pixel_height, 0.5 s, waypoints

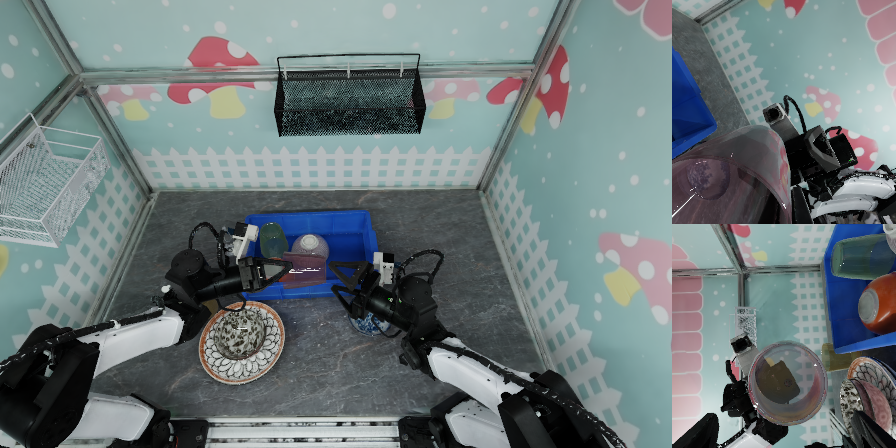R 1 664 394, -84 5 54, 3 100 -4, 88. L -104 635 404, 96 -3 27, 10 -89 -44, 4. Camera 884, 0 77 64, 100 0 0

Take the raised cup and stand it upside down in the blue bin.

R337277231505500503501 L285264265508500497496
